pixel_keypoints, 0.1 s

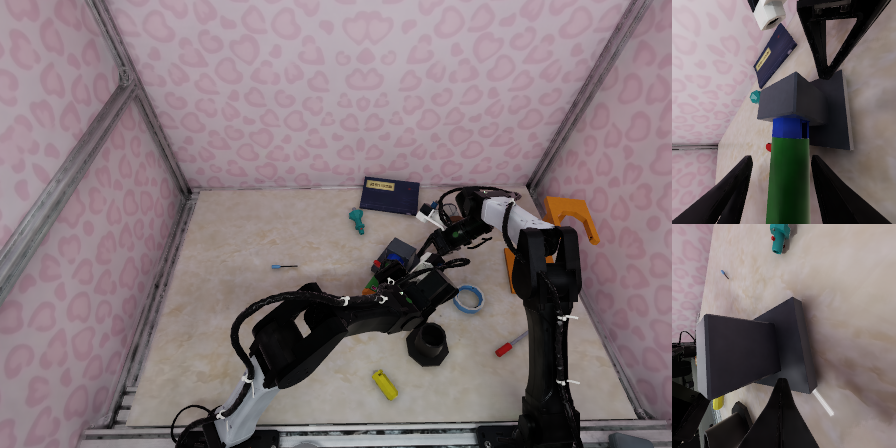R 236 83 987, -72 50 49, 56 0 83, 0. L 143 120 905, -8 -35 93, 61 72 32, 62. Camera 871, 0 -63 -78

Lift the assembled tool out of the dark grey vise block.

R624512498584545499587544499 L565611519564592517544555518
